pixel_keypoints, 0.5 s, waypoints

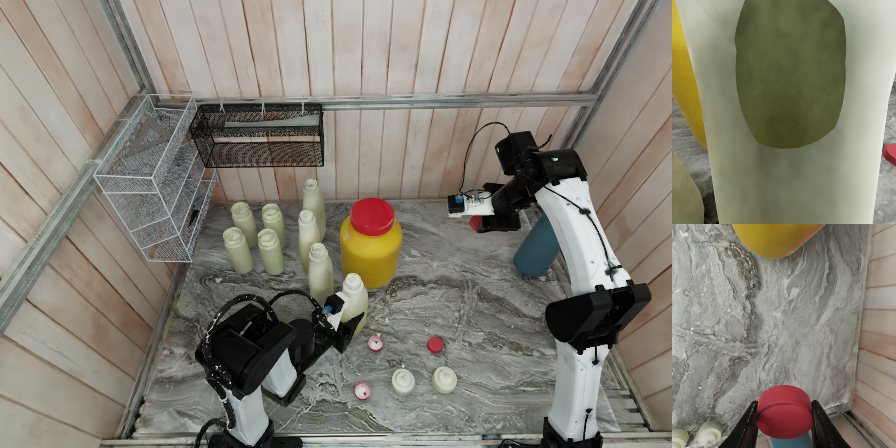R 330 -5 848, -17 38 91, 1 -92 39, 38. L 40 209 898, 69 -46 57, 73 50 -47, 44. Camera 911, -3 -66 -75

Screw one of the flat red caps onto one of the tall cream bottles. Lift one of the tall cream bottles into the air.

R675462499644502508643491491 L480655437520603431515594408
